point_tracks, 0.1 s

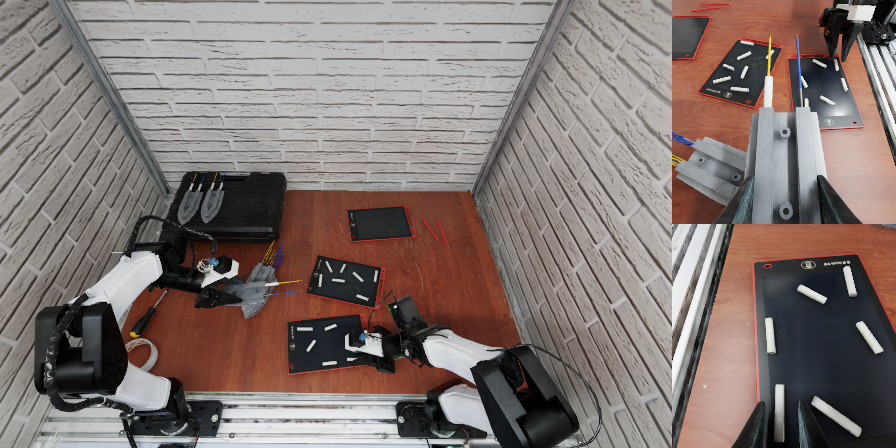R 55 338 856, -76 41 51, 0 -78 63, 22. L -245 168 832, 81 33 48, 7 77 -64, 42. Camera 910, 1 -63 -78
0: (397.4, 345.5, 0.794)
1: (357.9, 364.4, 0.843)
2: (357.3, 347.6, 0.869)
10: (188.4, 279.6, 0.774)
11: (236.2, 302.9, 0.813)
12: (239.1, 280.6, 0.852)

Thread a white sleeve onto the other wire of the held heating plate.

0: (398.0, 346.8, 0.793)
1: (358.3, 366.0, 0.840)
2: (357.7, 349.2, 0.867)
10: (188.4, 279.4, 0.774)
11: (237.2, 295.0, 0.826)
12: (238.2, 287.9, 0.839)
